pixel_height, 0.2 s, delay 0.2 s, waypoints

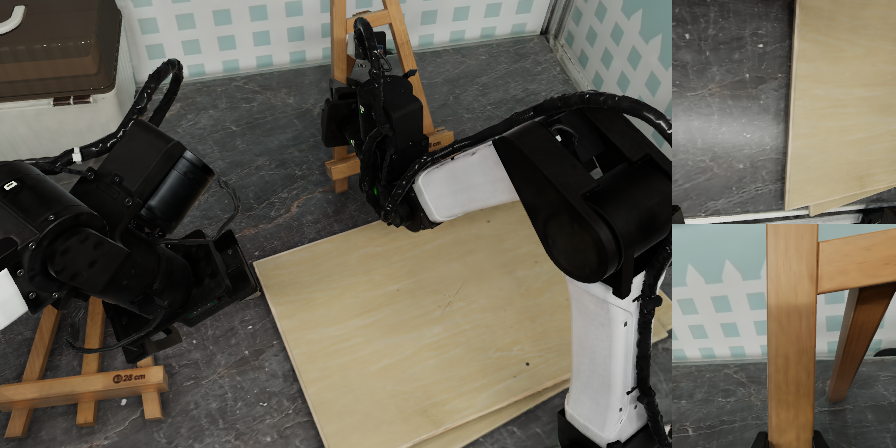R 10 575 652, -31 16 94, 95 14 29, 18. L -121 547 295, 28 93 24, 86 -35 38, 88. Camera 728, 0 81 59, 100 0 0

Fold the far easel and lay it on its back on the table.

R375105189489443496482 L210310182500499500501
